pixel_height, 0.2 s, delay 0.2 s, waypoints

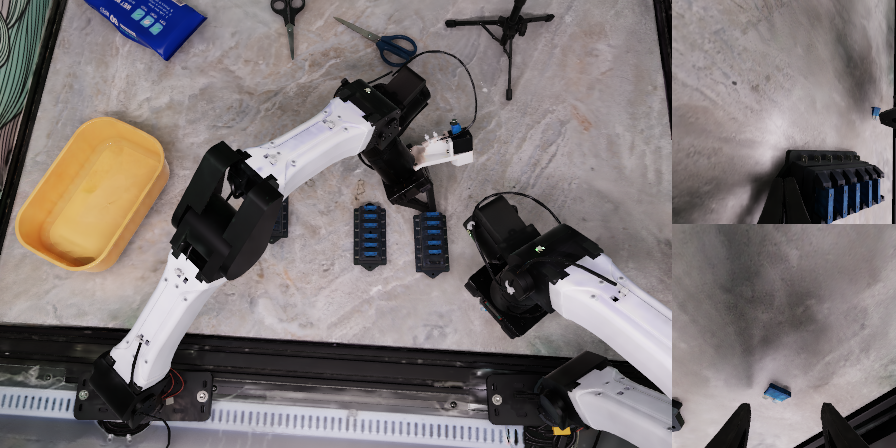R 215 816 134, 0 100 -3, 61 -3 -79, 48. L 124 826 296, 56 72 -40, 11 -55 -83, 0. Camera 845, -3 95 31, 100 3 0

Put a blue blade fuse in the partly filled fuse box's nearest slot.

R497302032498540510499 L419212000500499507500
